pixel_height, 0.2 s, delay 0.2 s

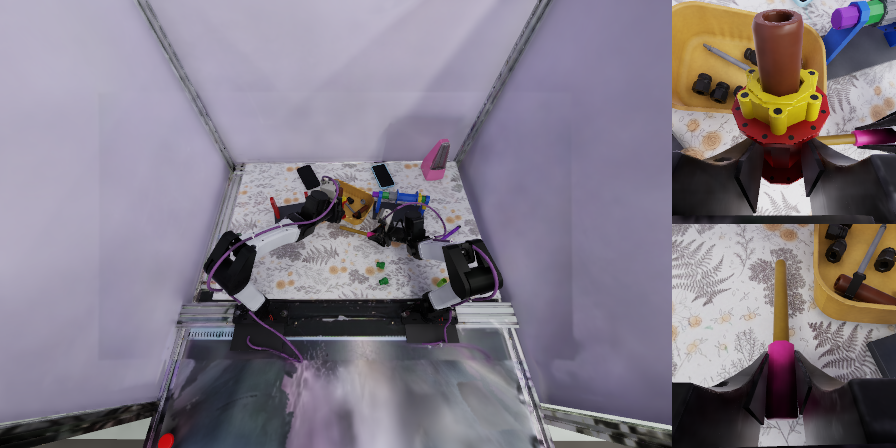R 128 887 470, -85 36 39, 42 0 91, 24. L -3 811 539, 53 47 71, 85 -22 -48, 34. Camera 958, -2 86 51, 100 2 0

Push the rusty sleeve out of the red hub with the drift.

R370243030498495496476 L340206164537528544466
